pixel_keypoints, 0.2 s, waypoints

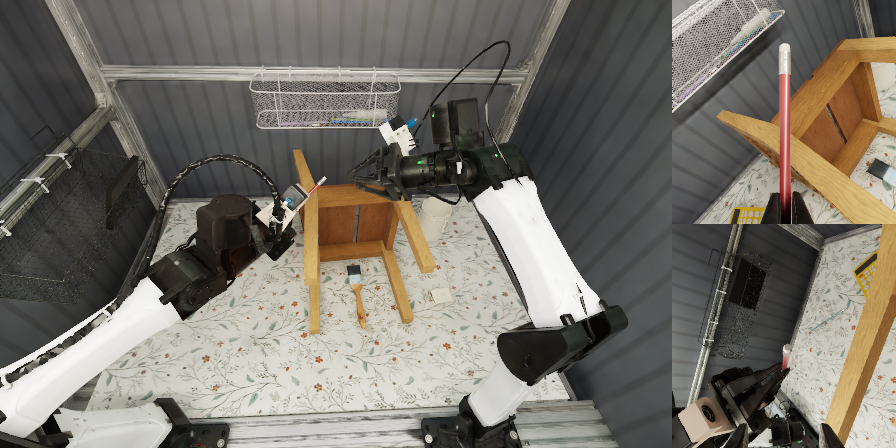R 42 -84 588, -88 5 47, 46 33 82, 39. L -93 -22 629, 43 -45 79, 70 71 2, 5. Camera 805, 2 -68 -73

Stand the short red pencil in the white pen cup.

R587421500515421495528444503 L422522498464484492459473492
